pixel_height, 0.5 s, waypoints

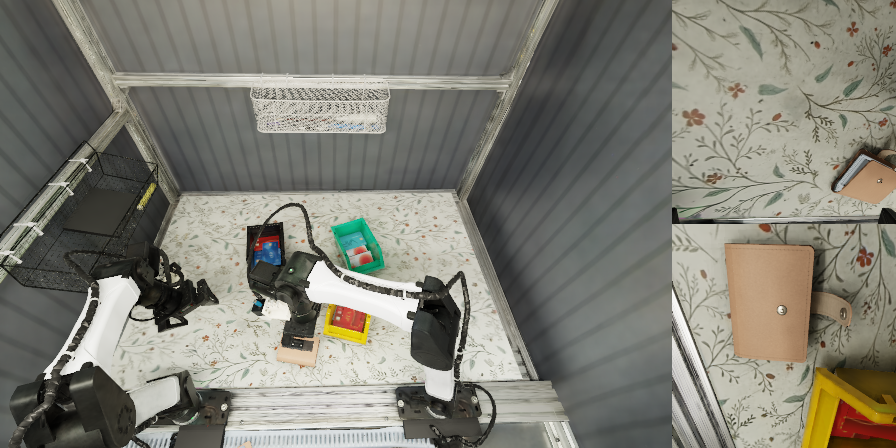R -71 716 274, -1 100 1, 15 -1 99, 95. L -346 730 318, 34 93 14, 84 -37 41, 95. Camera 871, 0 77 64, 100 0 0

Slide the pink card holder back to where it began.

R306327151499500499501 L199311141500500500501
